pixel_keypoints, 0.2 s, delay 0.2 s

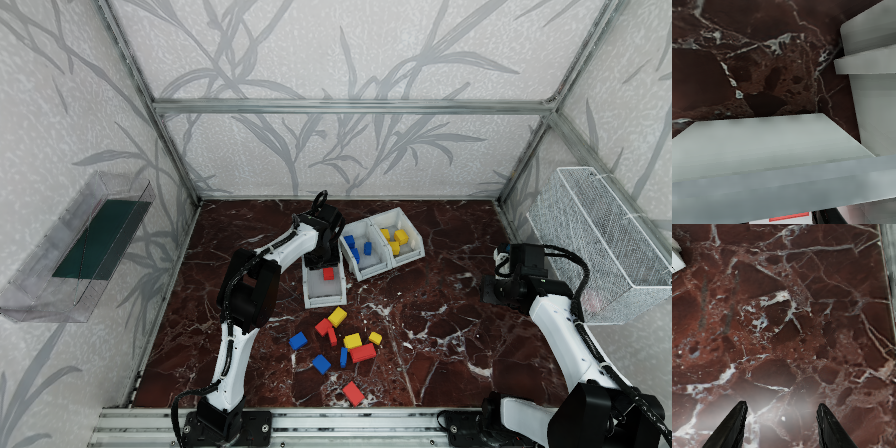R 408 175 850, 8 19 98, 99 13 -10, 51. L -33 128 1006, 10 48 87, 99 -16 -3, 39. Camera 904, 0 -63 -78

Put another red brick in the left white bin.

R675601500643596500666602500 L484539500499561499480565499
